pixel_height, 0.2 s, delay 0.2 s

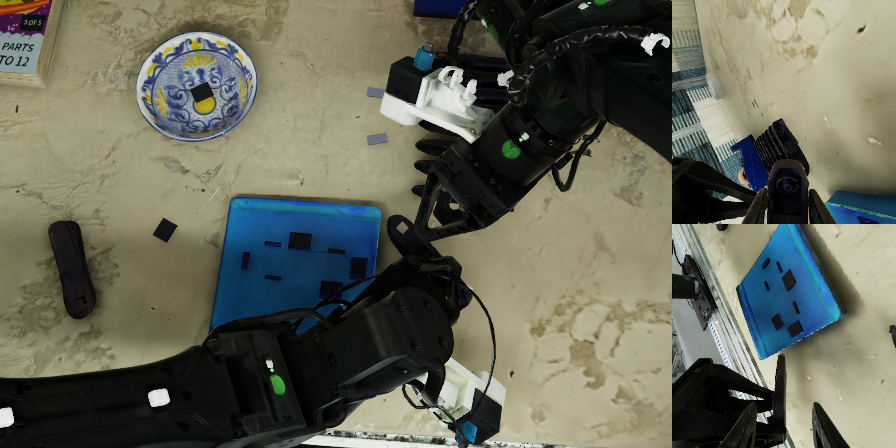R 57 741 244, -56 76 -33, 50 63 59, 39. L 56 765 195, 51 63 58, -56 76 -33, 27. Camera 860, -4 95 31, 100 4 0

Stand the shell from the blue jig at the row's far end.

R438219119500500500499 L438280097500500500473
